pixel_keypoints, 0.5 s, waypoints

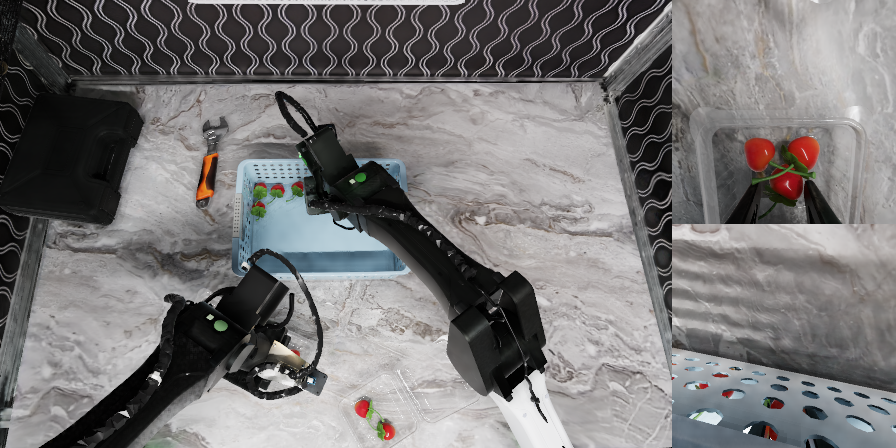R -19 -60 814, -20 -8 98, 97 -14 18, 22. L -102 221 701, 22 42 88, -41 86 -31, 31. Camera 772, 2 -32 -95

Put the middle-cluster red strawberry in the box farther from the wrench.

R514431321485436348507431348 L391688353426721383434673382
